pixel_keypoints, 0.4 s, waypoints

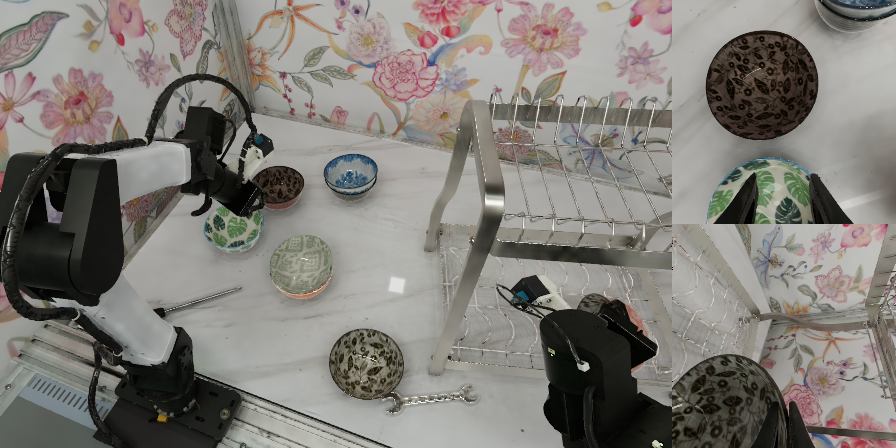R 358 110 554, 63 -44 64, 27 -65 -71, 8. L -165 -49 855, 31 19 93, 77 53 -37, 38. Camera 717, -2 -65 -76

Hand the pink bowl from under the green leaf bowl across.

R751702528774615508784603516 L376393558428431536406421547
